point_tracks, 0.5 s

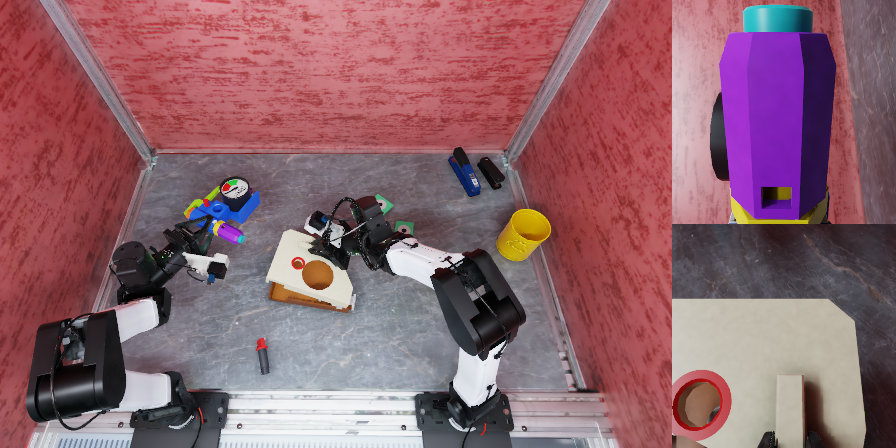R -52 58 923, -83 11 54, 24 -81 54, 12. L -290 2 869, 56 -66 50, -6 57 82, 36. Camera 924, -1 -52 -85
0: (357.4, 243.7, 0.858)
1: (312.9, 253.4, 0.914)
2: (316.4, 242.4, 0.931)
10: (168.4, 262.3, 0.810)
11: (211.7, 231.5, 0.892)
12: (206.4, 217.7, 0.846)

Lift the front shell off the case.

0: (356.9, 241.4, 0.856)
1: (312.7, 248.2, 0.915)
2: (315.0, 241.1, 0.926)
10: (168.3, 262.3, 0.810)
11: (210.1, 227.2, 0.877)
12: (208.2, 222.3, 0.861)
